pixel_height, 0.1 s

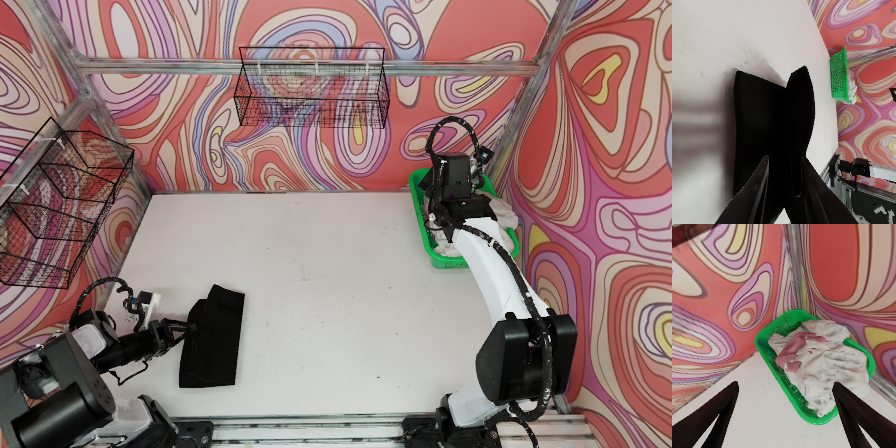R 283 580 588, 39 49 78, 79 25 -56, 92. L -348 811 340, 67 52 54, 61 -79 1, 31. Camera 886, 1 77 64, 100 -1 0

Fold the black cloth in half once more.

R455188306 L181330081500500506508
